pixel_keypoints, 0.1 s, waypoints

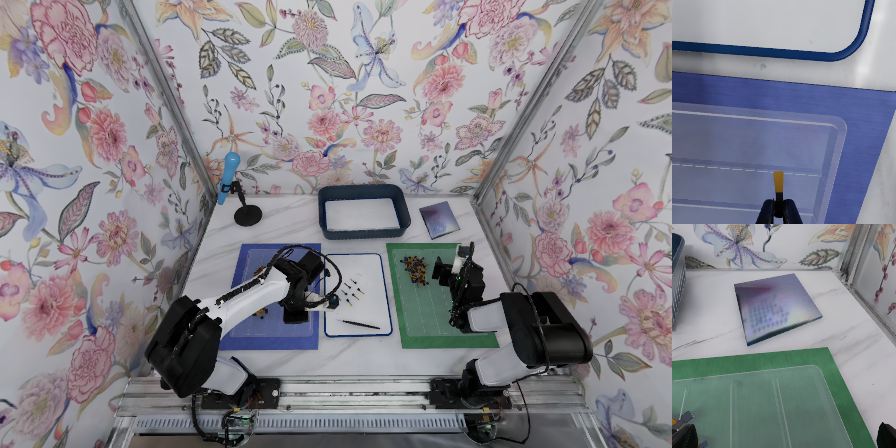R 389 124 926, 21 -52 83, 98 10 -19, 94. L -106 266 825, 1 62 78, 8 78 -62, 6. Camera 873, 1 -64 -76

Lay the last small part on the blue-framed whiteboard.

R623594500 L474601513476635512477626506
